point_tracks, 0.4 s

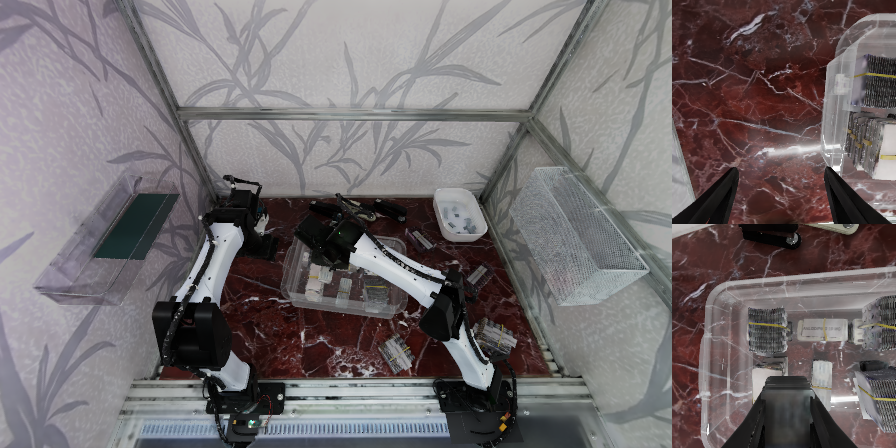R -19 95 840, -7 17 98, 98 20 4, 31. L -224 87 838, 1 39 92, 99 10 -6, 78. Camera 883, 1 -63 -77
0: (332.1, 253.5, 0.722)
1: (321.2, 254.4, 0.839)
2: (338.2, 257.8, 0.841)
10: (248.1, 239.8, 0.727)
11: (276.4, 255.4, 0.835)
12: (244.0, 251.9, 0.840)

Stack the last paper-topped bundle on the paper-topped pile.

0: (321.0, 254.8, 0.734)
1: (311.5, 255.6, 0.850)
2: (324.5, 258.8, 0.853)
10: (247.2, 238.1, 0.720)
11: (276.6, 253.2, 0.828)
12: (244.0, 249.4, 0.835)
